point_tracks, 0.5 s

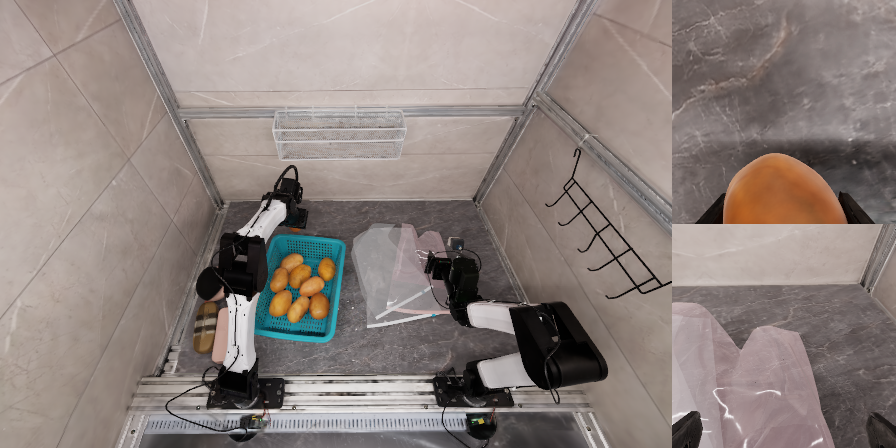R 361 104 902, 13 -51 85, 99 6 -11, 92. L -154 -7 1027, 2 23 97, 99 13 -5, 58. Camera 879, -1 -65 -76
0: (453.7, 280.2, 0.799)
1: (427.5, 254.2, 0.908)
2: (462.7, 256.6, 0.895)
10: (289.0, 213.7, 0.910)
11: (305.3, 223.5, 1.025)
12: (285.0, 220.9, 1.029)

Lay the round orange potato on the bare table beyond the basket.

0: (453.7, 280.2, 0.799)
1: (427.5, 254.1, 0.908)
2: (462.7, 256.6, 0.895)
10: (291.2, 218.6, 0.951)
11: (308.1, 223.9, 1.066)
12: (289.8, 221.6, 1.073)
